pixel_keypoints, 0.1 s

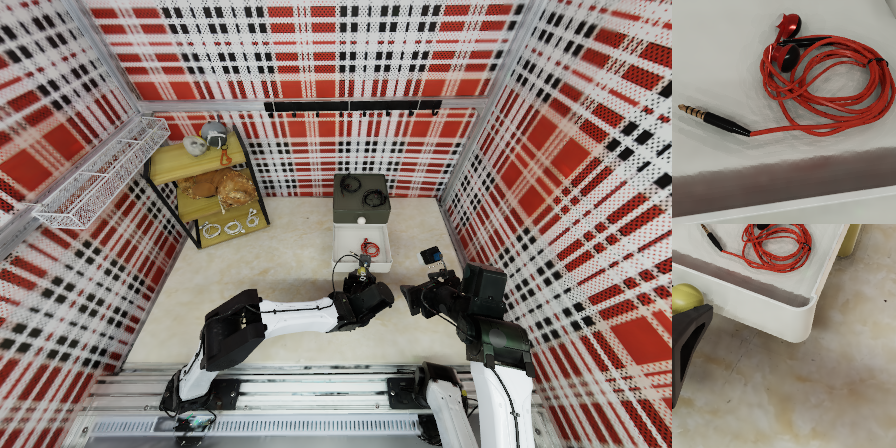R 210 152 596, -27 -13 95, 93 -29 23, 78. L 84 160 762, 14 -41 90, 99 13 -10, 28. Camera 794, -1 -64 -77

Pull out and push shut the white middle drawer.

R620650456571606474608596454 L523611500529574502522572498
